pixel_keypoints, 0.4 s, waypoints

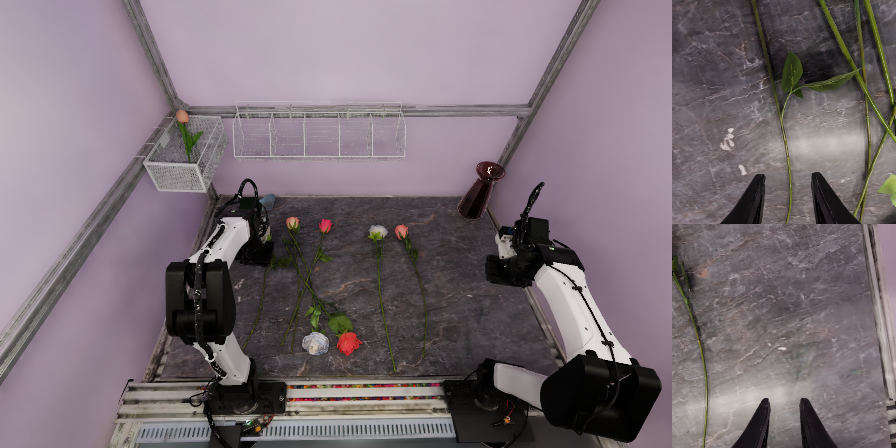R 436 140 801, 7 30 95, 99 13 -11, 24. L -231 120 892, -1 52 85, 99 9 -4, 34. Camera 866, 1 -66 -75

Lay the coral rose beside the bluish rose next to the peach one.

R679566500646574501667577499 L427544477447579464433563491
